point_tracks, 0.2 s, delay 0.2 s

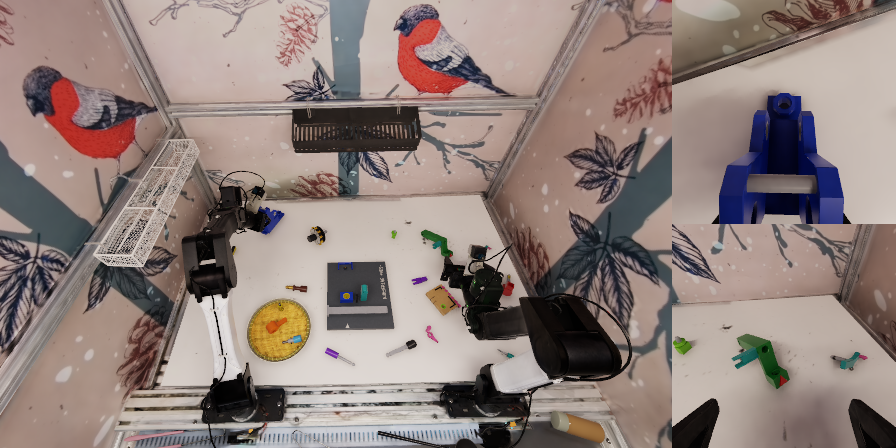R 393 116 906, 12 -55 83, 99 9 -8, 89. L -270 -17 1079, 31 -1 95, 91 29 -30, 41. Camera 883, -1 -64 -77
0: (472.8, 289.8, 0.806)
1: (444.5, 259.7, 0.910)
2: (480.4, 263.1, 0.901)
10: (243.4, 219.2, 0.965)
11: (270.2, 221.9, 1.070)
12: (256.4, 217.3, 1.088)

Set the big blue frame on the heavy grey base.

10: (241.8, 215.2, 0.947)
11: (264.4, 215.5, 1.058)
12: (259.8, 213.8, 1.064)
